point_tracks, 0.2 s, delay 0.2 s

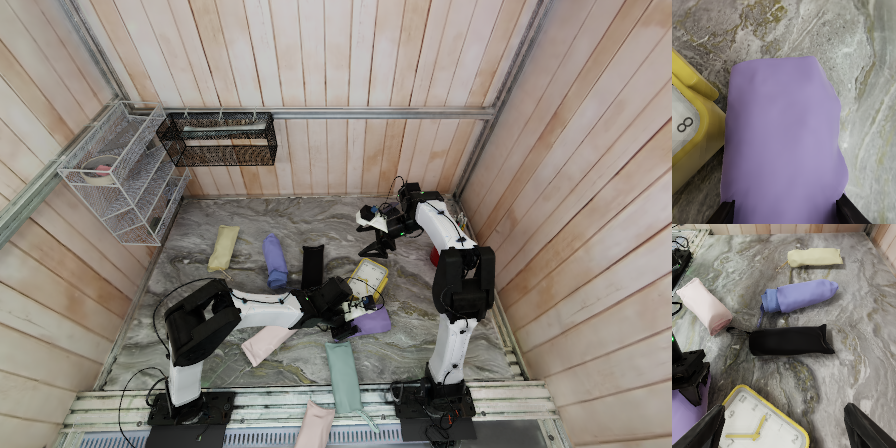R 76 50 859, -83 37 42, -1 -77 64, 83. L 59 291 871, 62 40 68, 21 75 -63, 57. Camera 880, 0 -64 -77
0: (399.6, 226.1, 0.808)
1: (363.2, 255.8, 0.826)
2: (360.7, 227.6, 0.892)
10: (330.3, 314.3, 0.789)
11: (359.2, 335.0, 0.846)
12: (352.7, 310.1, 0.895)

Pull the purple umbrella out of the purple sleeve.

0: (399.6, 226.1, 0.808)
1: (363.2, 255.7, 0.826)
2: (360.8, 227.8, 0.891)
10: (322.3, 293.0, 0.726)
11: (355.2, 316.7, 0.780)
12: (350.0, 291.6, 0.826)
